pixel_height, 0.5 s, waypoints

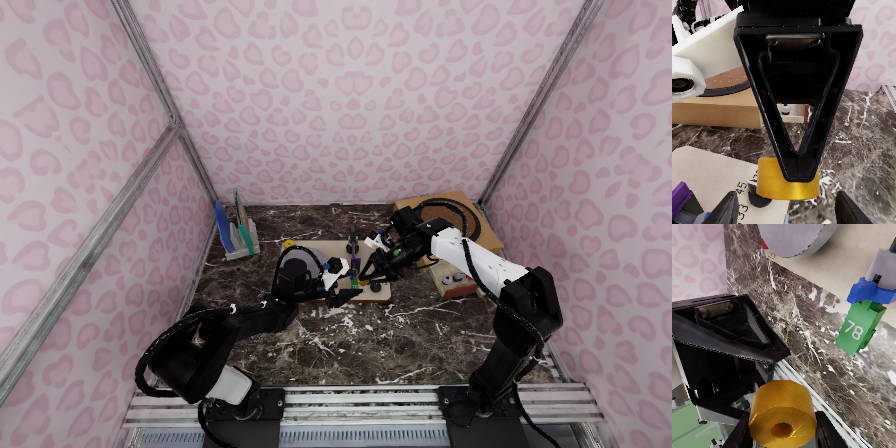R 78 692 386, -76 61 -22, 59 79 15, 36. L 46 704 383, 95 17 27, 27 -2 -96, 58. Camera 888, -1 76 65, 100 1 0

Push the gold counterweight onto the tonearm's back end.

R367278197501499500494 L361278193504501498501
